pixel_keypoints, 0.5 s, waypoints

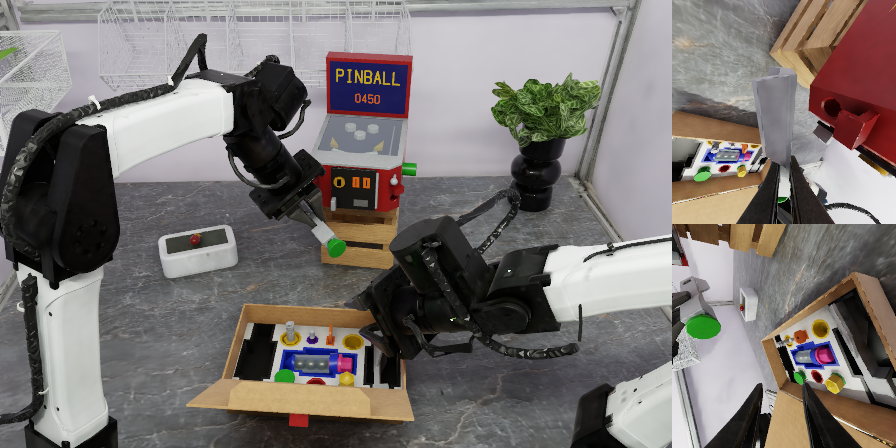R 33 120 761, -60 18 78, 45 88 14, 41. L -31 -7 850, 46 60 66, 76 -65 7, 8. Camera 678, 0 -81 -58

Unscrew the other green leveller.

R584633486520548480518619492 L433418497481500489471513487
